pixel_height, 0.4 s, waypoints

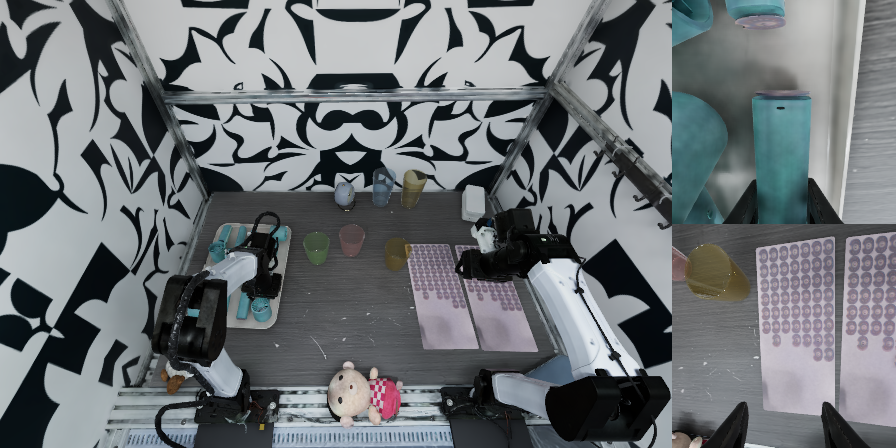R 341 679 390, -18 92 36, 98 19 1, 49. L -211 861 415, -3 99 12, 99 4 -11, 31. Camera 887, 0 78 62, 100 0 0

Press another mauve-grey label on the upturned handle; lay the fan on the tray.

R469270208500500500501 L266295023499500501515
